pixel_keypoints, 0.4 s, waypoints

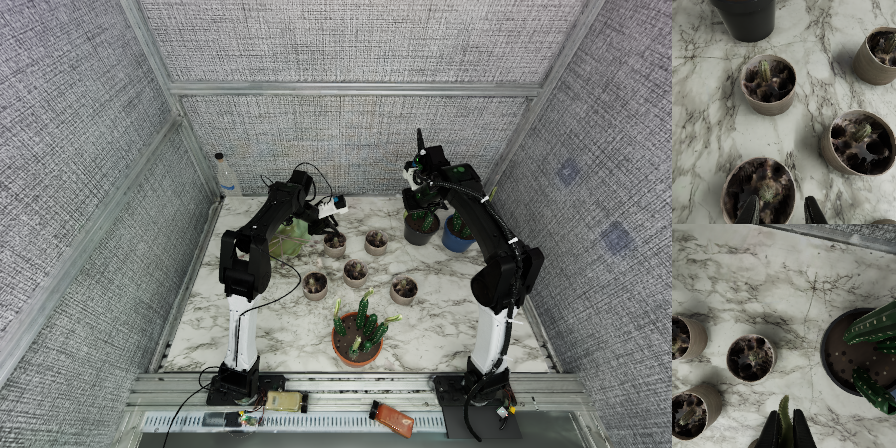R 228 -57 874, -19 21 96, 96 -16 22, 9. L -4 14 918, 71 41 57, 7 77 -64, 28. Camera 876, 1 -64 -77

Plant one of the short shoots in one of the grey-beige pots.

R554473630541488616546487612 L471483500
